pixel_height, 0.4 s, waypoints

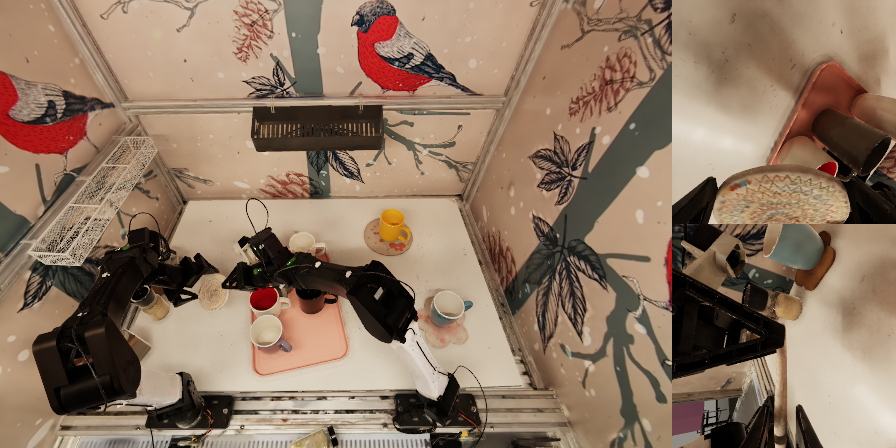R -303 729 400, -90 43 -10, 37 86 36, 18. L -373 740 411, 42 86 29, 64 -51 57, 89. Camera 877, -1 76 65, 100 1 0

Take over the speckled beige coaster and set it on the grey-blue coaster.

R228285150500500501488 L205284137500500500497
